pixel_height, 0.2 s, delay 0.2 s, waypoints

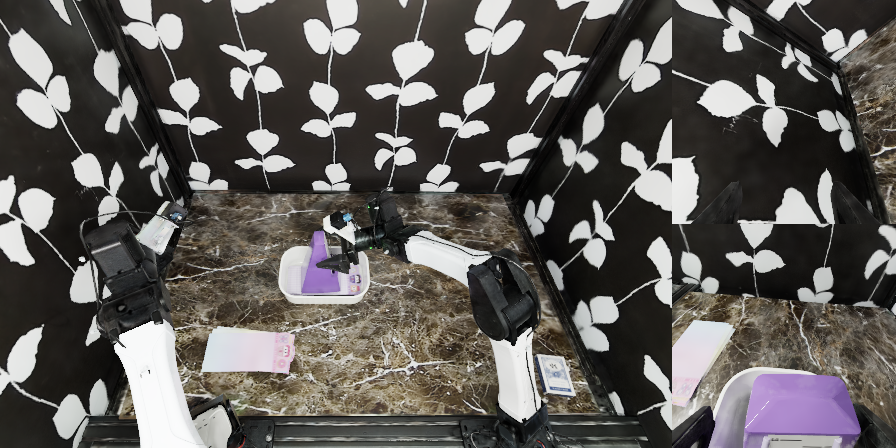R -26 709 506, -95 30 -5, -7 -6 100, 92. L -379 539 413, -45 34 83, 58 81 -2, 60. Camera 878, 1 77 64, 100 -2 0

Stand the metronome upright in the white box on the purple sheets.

R345242200499501499501 L137234340500501500500
